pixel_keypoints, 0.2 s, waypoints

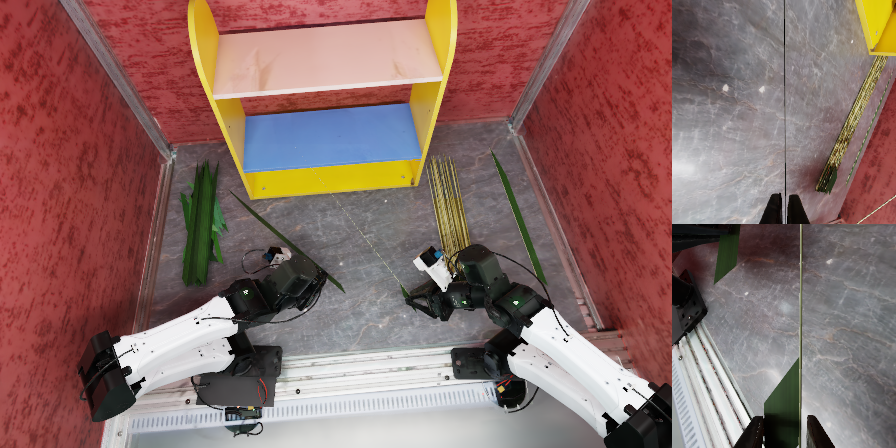R 178 168 872, -76 16 63, 54 -39 75, 21. L -32 122 898, 50 -14 86, 48 -77 -41, 2. Camera 968, -2 -48 -88

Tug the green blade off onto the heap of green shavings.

R643608492587598495590591476 L441590504472575510469582505
